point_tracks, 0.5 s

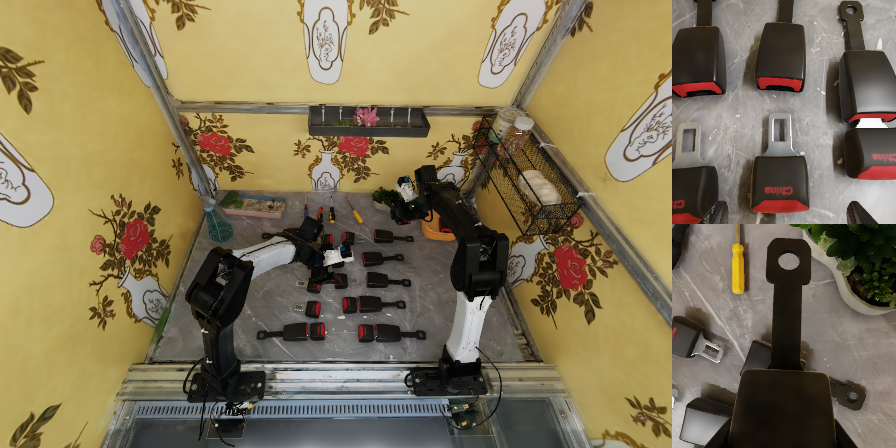R 227 -29 987, -30 24 92, 93 -15 34, 50. L 3 159 919, 65 47 60, 3 76 -64, 67. Camera 899, 1 -63 -78
0: (419.7, 205.6, 0.876)
1: (391.7, 217.3, 0.975)
2: (408.5, 214.6, 0.998)
10: (311.4, 257.6, 0.847)
11: (337.4, 284.2, 0.891)
12: (336.5, 261.1, 0.946)

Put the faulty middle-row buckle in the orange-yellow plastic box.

0: (436.7, 198.6, 0.884)
1: (411.7, 208.5, 0.993)
2: (424.5, 208.6, 1.004)
10: (312.2, 256.7, 0.846)
11: (338.8, 282.5, 0.892)
12: (337.5, 259.0, 0.946)
